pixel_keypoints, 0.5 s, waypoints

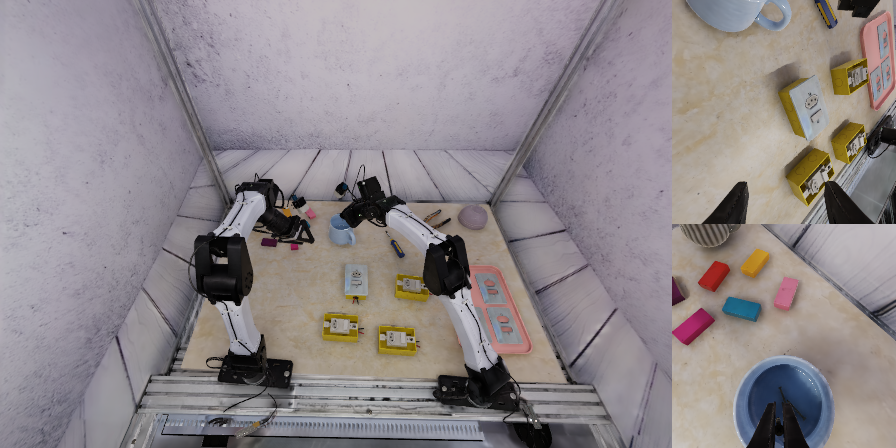R 28 -32 1033, -58 10 81, 64 -57 52, 4. L -97 52 890, 65 51 56, 70 -12 -71, 49. Camera 890, 0 -65 -76

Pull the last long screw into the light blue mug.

R529479503506487507508483501 L438487485477512477463518488
